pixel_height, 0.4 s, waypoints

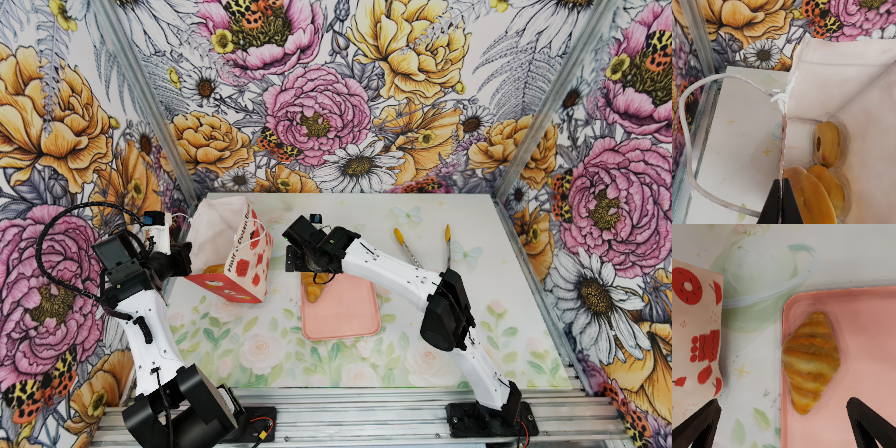R -68 743 497, -25 84 49, 97 22 11, 92. L -353 630 461, 15 49 86, 98 -17 -7, 2. Camera 888, 0 76 65, 100 -1 0

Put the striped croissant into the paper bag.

R313269105482509493501 L187247257501501499498
